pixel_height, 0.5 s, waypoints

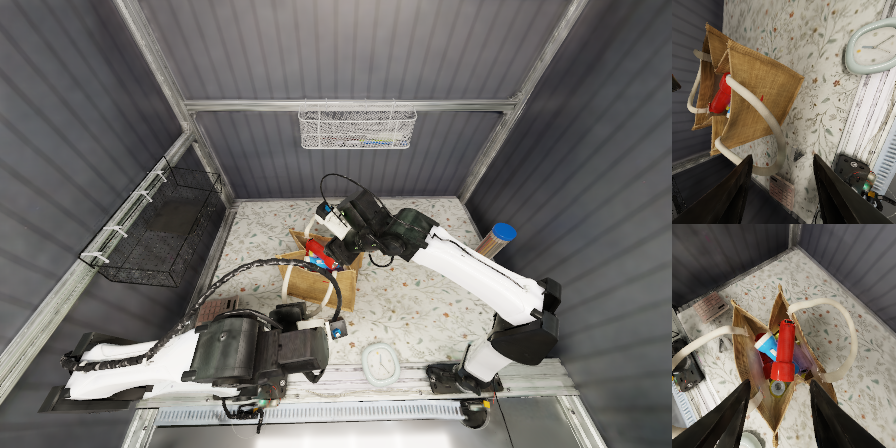R -6 500 335, -52 76 39, 59 -1 80, 57. L -76 542 149, 23 81 55, 19 51 -84, 59. Camera 796, 0 78 63, 100 0 0

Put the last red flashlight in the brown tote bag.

R334245292499500499501 L303322265501503500501
